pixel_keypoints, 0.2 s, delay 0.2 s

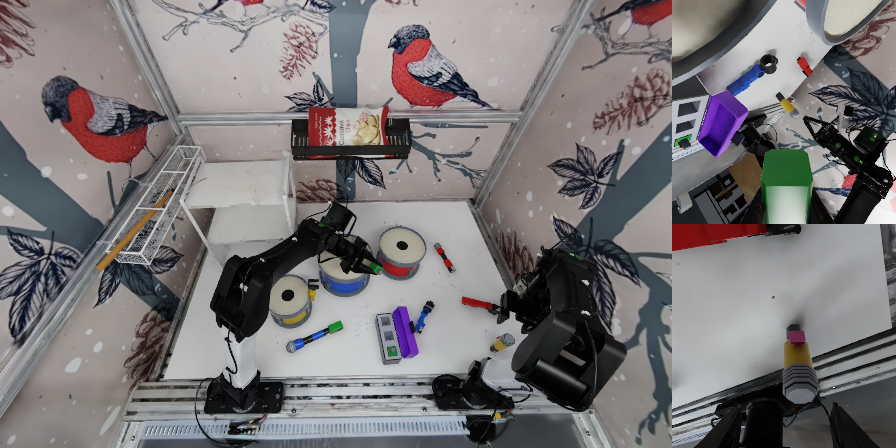R 476 274 737, -7 76 64, 89 33 -30, 58. L 115 127 785, 83 50 24, 53 -84 -11, 24. Camera 879, 0 -65 -76

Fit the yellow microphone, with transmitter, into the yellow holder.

R699617514659648504693668503 L506536500542561502538570499
